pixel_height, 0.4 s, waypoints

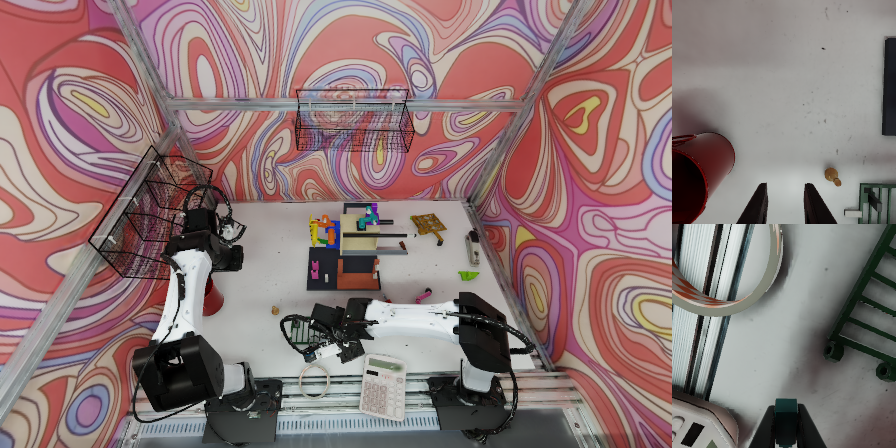R 22 826 230, -11 99 3, -38 -7 92, 12. L -292 690 426, 4 91 41, 100 -5 2, 22. Camera 890, 1 77 64, 100 -1 0

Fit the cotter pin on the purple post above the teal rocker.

R347316152517547539488 L234262201500500500501
